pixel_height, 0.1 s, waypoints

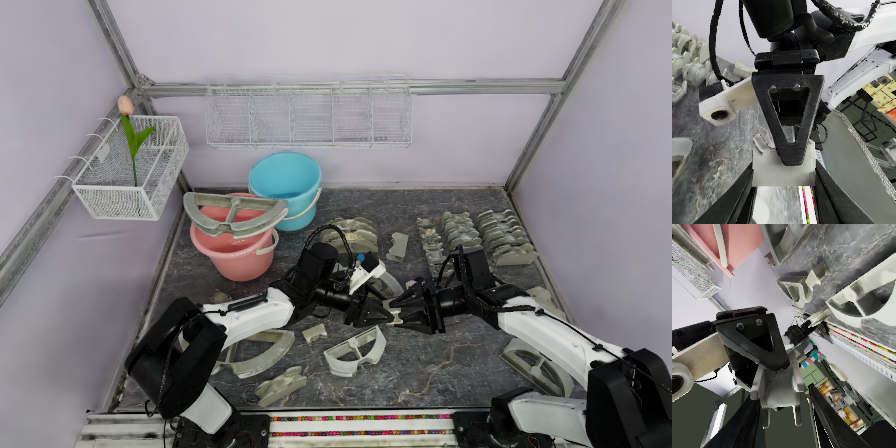R 133 684 316, -97 22 -13, 26 80 -54, 46. L 111 686 324, 95 24 -19, -4 -52 -85, 49. Camera 864, 0 77 64, 100 0 0

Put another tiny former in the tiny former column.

R397311181504502499499 L387310179501500501457
